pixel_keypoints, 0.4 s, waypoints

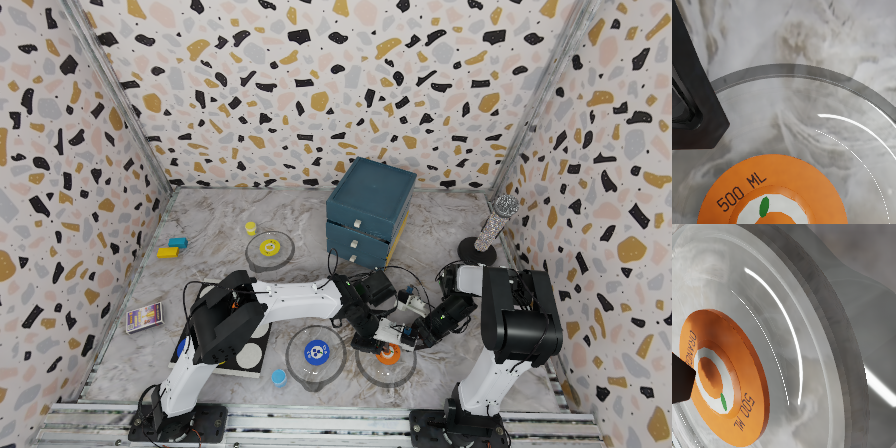R 183 304 847, -60 71 37, 59 8 81, 0. L 119 303 831, 49 72 49, -41 68 -61, 0. Camera 866, 0 -64 -77

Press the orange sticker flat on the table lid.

R608640504572686505576683505 L528644510549692509552681508
